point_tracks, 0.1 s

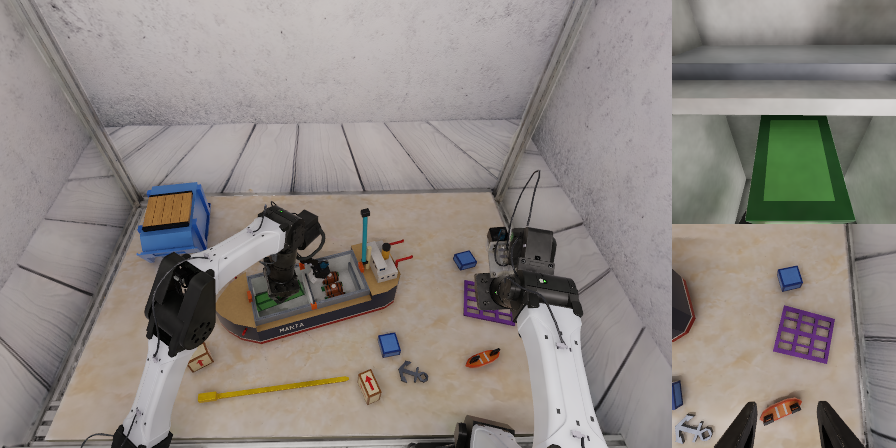R 316 131 766, 12 14 98, 99 -7 -11, 45. L -138 169 922, -17 68 72, 29 73 -62, 26. Camera 865, -1 -66 -75
0: (513.2, 291.2, 0.648)
1: (476.4, 290.2, 0.770)
2: (510.1, 288.6, 0.763)
10: (282.1, 263.9, 0.836)
11: (280.8, 301.9, 0.908)
12: (277.0, 285.8, 0.937)

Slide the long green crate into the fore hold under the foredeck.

0: (513.1, 291.1, 0.648)
1: (476.1, 290.2, 0.770)
2: (510.3, 288.5, 0.762)
10: (285.9, 268.5, 0.854)
11: (282.7, 306.1, 0.923)
12: (279.1, 291.5, 0.950)
